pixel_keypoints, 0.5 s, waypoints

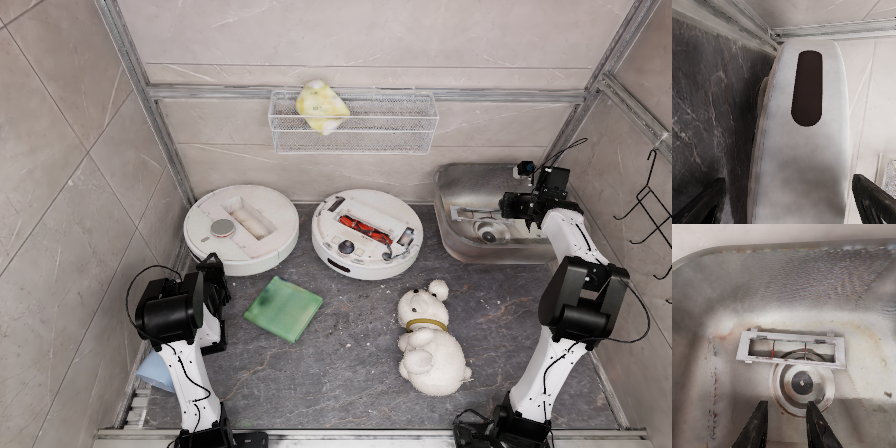R 483 -58 1012, -3 -14 99, 100 4 4, 28. L -341 128 1022, -18 -59 78, 1 -80 -60, 93. Camera 926, 1 -65 -76

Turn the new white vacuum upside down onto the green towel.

R697475458661468462681468463 L378602520378533518386579521
